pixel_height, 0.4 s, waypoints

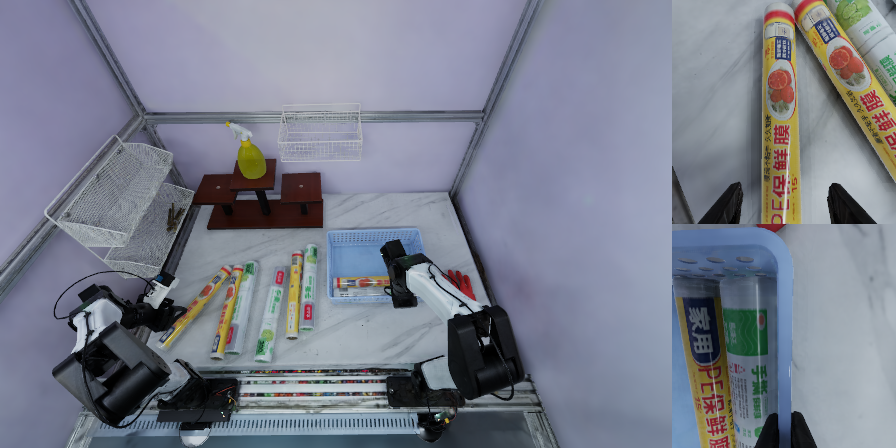R 197 807 365, 18 97 17, 3 16 -99, 6. L -477 785 324, 30 81 51, 88 -2 -47, 56. Camera 884, -1 78 63, 100 1 0

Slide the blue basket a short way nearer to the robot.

R407313066489502500494 L176307099500500500499
